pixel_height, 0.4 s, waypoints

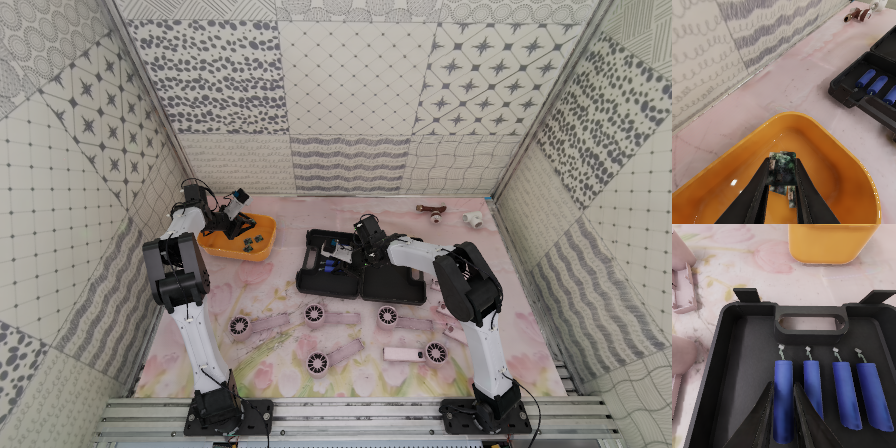R 8 844 514, -69 71 9, 13 0 99, 18. L -277 786 651, 61 62 49, 63 0 -78, 26. Camera 886, 1 77 64, 100 -1 0

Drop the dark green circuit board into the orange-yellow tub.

R336272026499500500486 L249228064496497502485
